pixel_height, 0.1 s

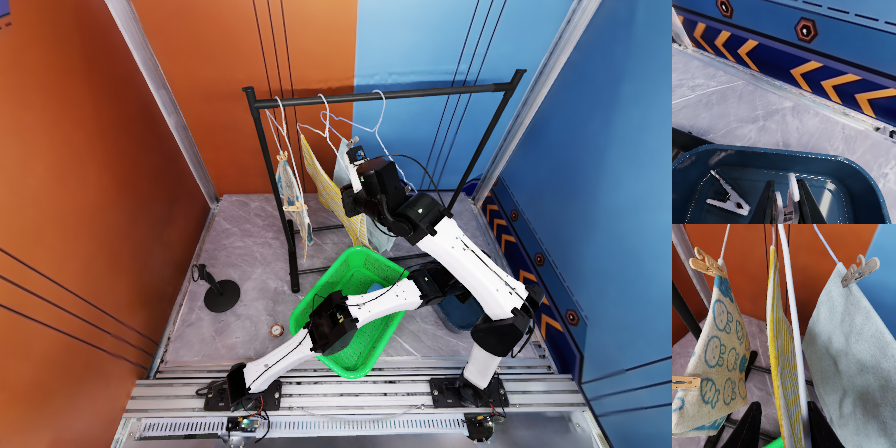R 33 476 515, -37 43 82, 91 -2 42, 31. L 401 740 404, 77 50 39, 47 -4 -88, 16. Camera 877, 0 77 64, 100 0 0

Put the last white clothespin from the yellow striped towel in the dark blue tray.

R353193402498500499501 L472287098504512503484
